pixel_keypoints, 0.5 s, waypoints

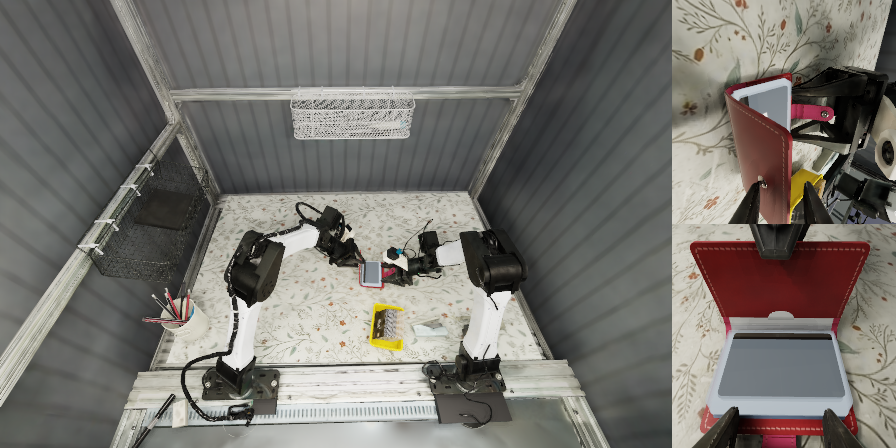R 173 174 971, -84 27 46, 11 -76 64, 53. L 78 131 930, 74 50 45, 66 -43 -61, 30. Camera 876, -1 -64 -77

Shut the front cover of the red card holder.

R599560472566582478564560473 L504534496537555496524563501
